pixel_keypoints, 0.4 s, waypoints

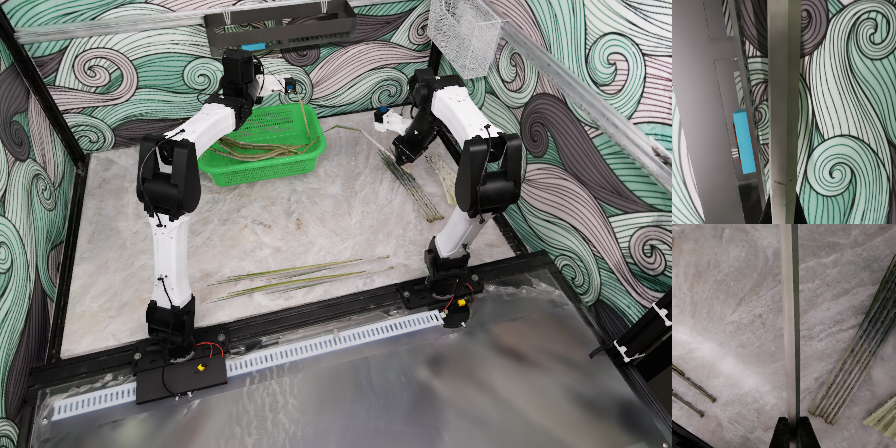R 161 -156 1115, -27 47 84, 63 -57 52, 6. L -213 -392 1155, -1 -62 78, -8 78 62, 2. Camera 929, 0 -66 -75

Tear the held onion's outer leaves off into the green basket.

R589366532572416532576412527 L419321555419307554419299560
